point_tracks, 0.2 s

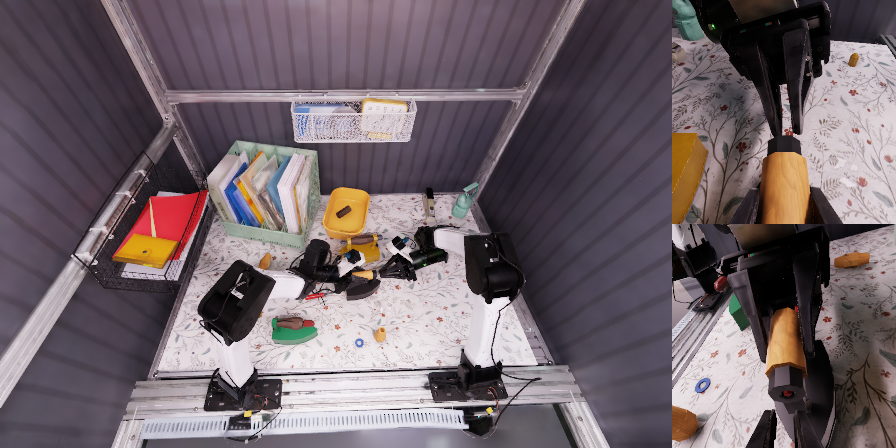R 153 156 879, -93 37 9, -15 -57 81, 9. L 84 165 874, 92 12 37, 16 75 -64, 28. Camera 883, 0 -63 -78
0: (419.3, 259.3, 0.869)
1: (385.0, 276.0, 0.868)
2: (382.4, 269.5, 0.891)
10: (327.2, 274.0, 0.829)
11: (364.0, 282.6, 0.859)
12: (360.6, 269.4, 0.889)

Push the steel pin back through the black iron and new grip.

0: (418.6, 259.0, 0.862)
1: (385.0, 278.5, 0.854)
2: (381.6, 269.5, 0.899)
10: (327.2, 273.9, 0.829)
11: (363.6, 281.0, 0.862)
12: (361.0, 270.8, 0.886)
